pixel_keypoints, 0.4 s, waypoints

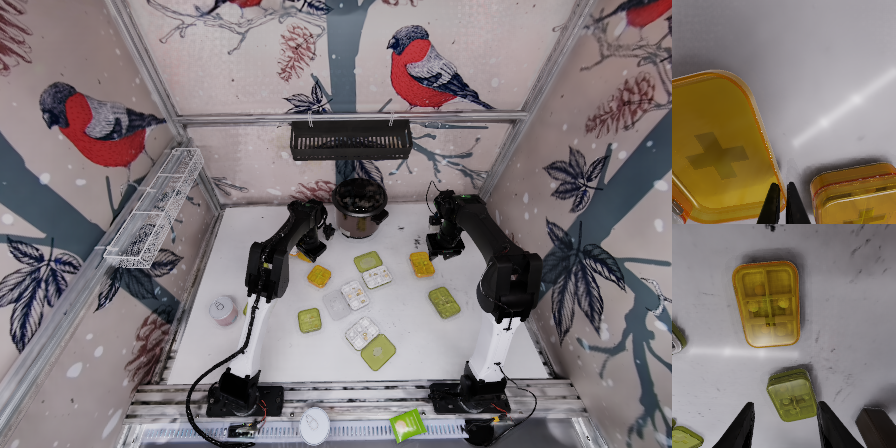R 337 109 903, 2 66 75, 100 -6 3, 42. L -86 131 1021, 3 70 71, 74 46 -49, 4. Camera 887, -1 -65 -76

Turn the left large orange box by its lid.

R612515500593550500609549500 L472519481478550492475550482
